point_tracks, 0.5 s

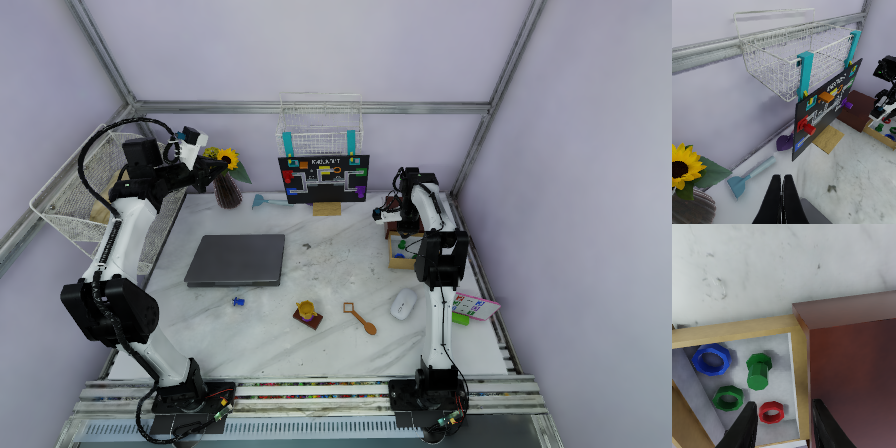R 236 22 1001, 3 55 83, 15 -83 54, 38. L -305 -157 780, 67 -36 65, 71 55 -44, 0. Camera 881, 1 -63 -78
0: (411.0, 209.6, 0.902)
1: (404.3, 237.5, 0.986)
2: (404.7, 223.4, 1.017)
10: (176.2, 176.8, 0.702)
11: (224.2, 167.3, 0.775)
12: (220.2, 163.9, 0.784)

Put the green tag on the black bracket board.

0: (412.0, 212.2, 0.897)
1: (404.7, 242.3, 0.973)
2: (404.7, 228.7, 1.009)
